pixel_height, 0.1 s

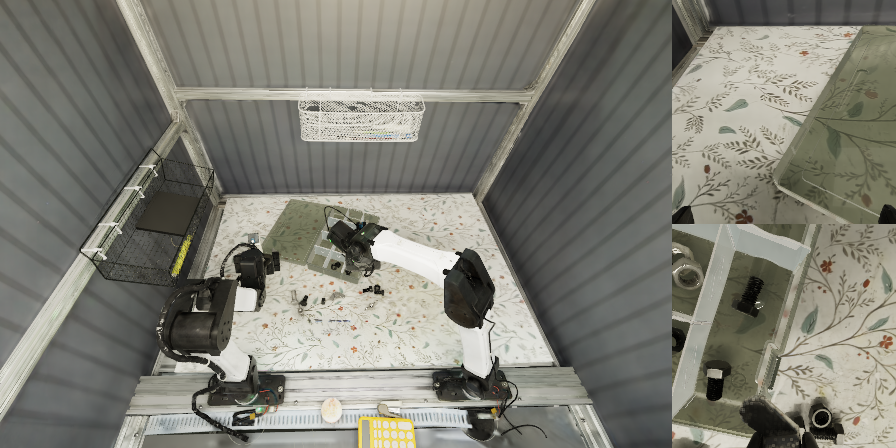R 93 766 466, 15 91 38, 99 -14 -4, 19. L -265 797 523, -20 42 89, 98 9 18, 94. Camera 877, 0 77 64, 100 0 0

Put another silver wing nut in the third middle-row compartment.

R361249128510494494481 L258253081500500500500
